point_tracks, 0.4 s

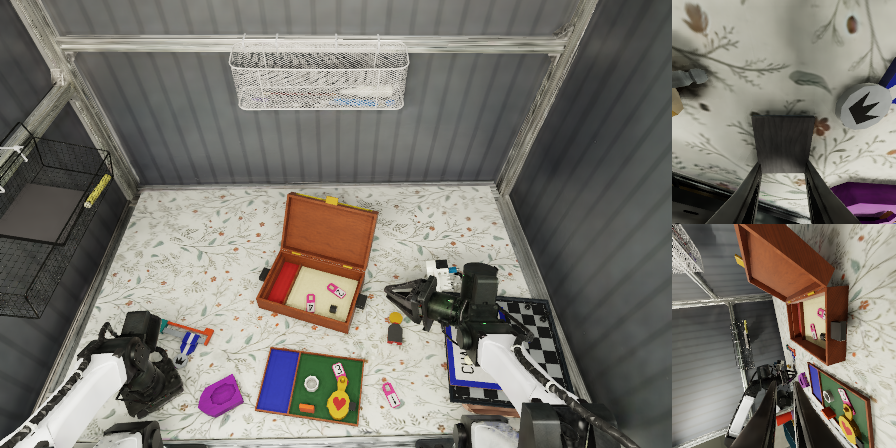R 118 145 817, -83 -17 53, 22 77 60, 20. L -359 369 822, 1 63 77, 80 -47 38, 45. Camera 882, 0 -63 -77
0: (448.3, 309.5, 0.753)
1: (390.8, 286.6, 0.805)
2: (393.4, 299.1, 0.829)
10: (144.2, 379.9, 0.729)
11: (180.6, 388.7, 0.834)
12: (151.2, 408.2, 0.810)

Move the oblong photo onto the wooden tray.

0: (448.2, 309.6, 0.753)
1: (390.8, 286.7, 0.805)
2: (393.4, 299.2, 0.829)
10: (142.3, 354.6, 0.700)
11: (179.4, 371.6, 0.796)
12: (170.2, 377.1, 0.792)
